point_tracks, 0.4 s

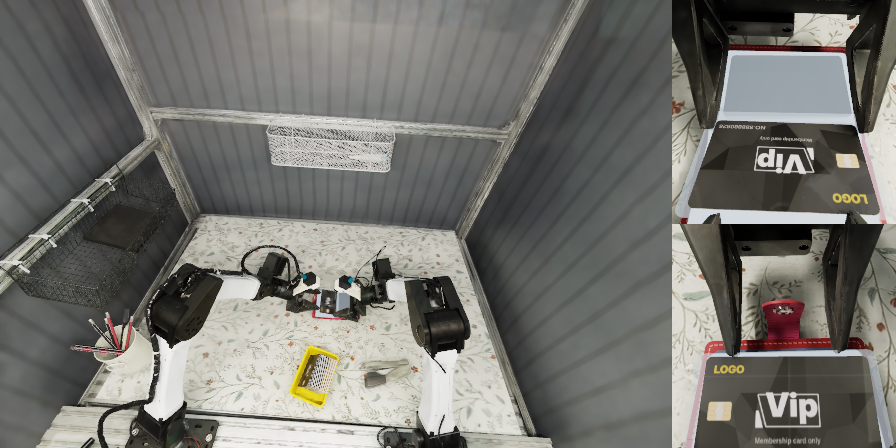R 6 260 898, -89 28 36, 5 -72 70, 84. L -67 252 895, 86 38 36, -1 71 -71, 55. Camera 843, 3 -70 -71
0: (371.6, 295.1, 0.855)
1: (337.1, 316.7, 0.862)
2: (338.6, 288.0, 0.934)
10: (282.5, 289.2, 0.852)
11: (315.1, 310.1, 0.869)
12: (316.6, 289.7, 0.922)

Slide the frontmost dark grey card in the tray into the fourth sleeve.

0: (371.2, 295.2, 0.855)
1: (336.8, 316.6, 0.862)
2: (338.1, 288.5, 0.933)
10: (283.7, 290.3, 0.859)
11: (315.8, 311.4, 0.875)
12: (317.5, 290.9, 0.928)
